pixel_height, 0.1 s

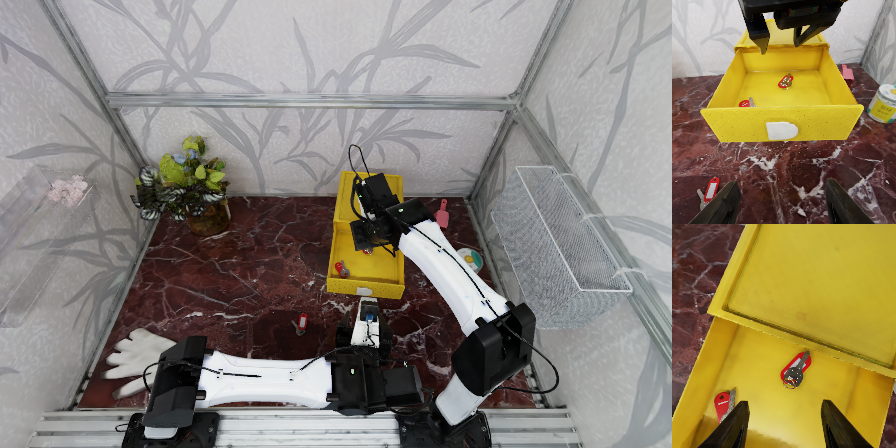R 90 649 491, -10 85 52, 97 -3 23, 55. L 70 677 287, 9 35 93, 99 1 -10, 64. Camera 898, 1 78 63, 100 -1 0

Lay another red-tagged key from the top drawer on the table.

R368229239509531501501 L364319221500500500501
